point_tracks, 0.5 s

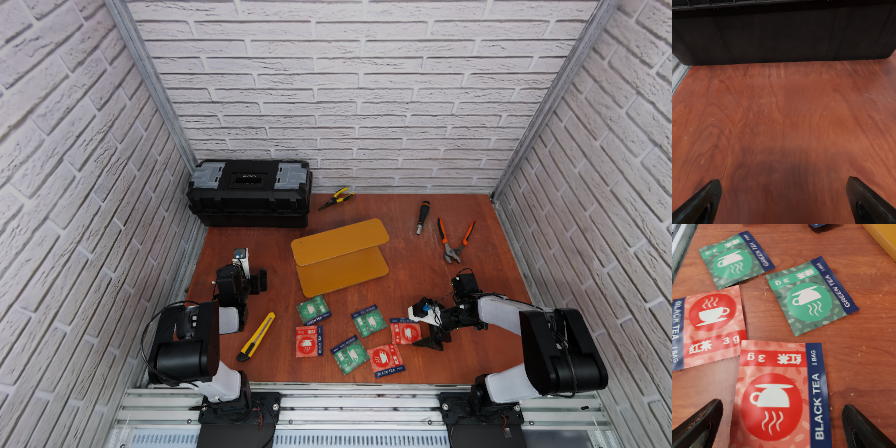R 231 302 906, -74 40 55, 4 -78 62, 86. L -284 148 990, -8 -37 93, 100 1 9, 89. Camera 931, 0 -61 -79
0: (453.9, 318.0, 0.841)
1: (417.3, 346.0, 0.873)
2: (413.0, 310.2, 0.939)
10: (239.1, 291.8, 0.879)
11: (264.4, 270.2, 0.994)
12: (229.5, 270.4, 0.985)

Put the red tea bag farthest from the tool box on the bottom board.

0: (453.3, 318.0, 0.844)
1: (417.0, 346.3, 0.876)
2: (412.5, 310.6, 0.942)
10: (239.1, 291.8, 0.878)
11: (264.4, 270.2, 0.994)
12: (229.5, 270.4, 0.985)
